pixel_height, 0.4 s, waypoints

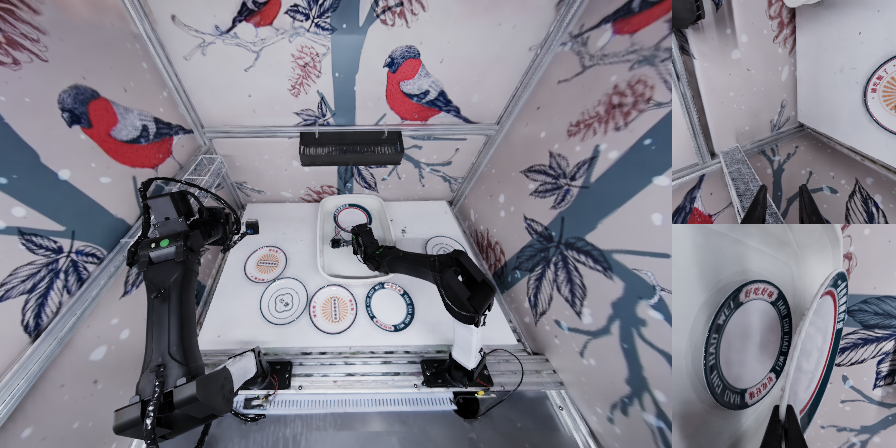R 82 686 517, -13 51 85, -2 -86 51, 4. L -307 447 397, 7 56 83, -5 83 -56, 22. Camera 794, -1 77 64, 100 1 0

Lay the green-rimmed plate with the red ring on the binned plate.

R357234110501500500496 L233216362505505498501
